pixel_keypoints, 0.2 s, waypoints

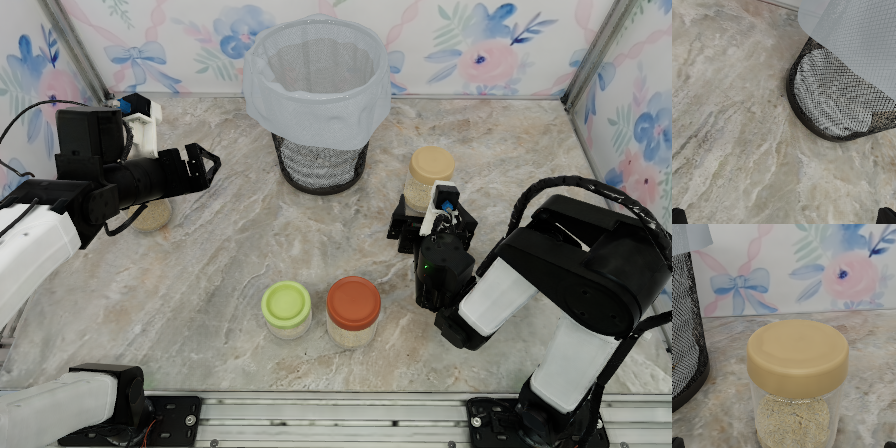R 164 -34 759, 9 -77 63, 99 10 -2, 92. L -234 -90 691, 34 -28 90, 91 -13 -38, 94. Camera 714, 0 -56 -83

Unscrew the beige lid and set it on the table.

R596559505560471507626481505 L299438500384407500329425500
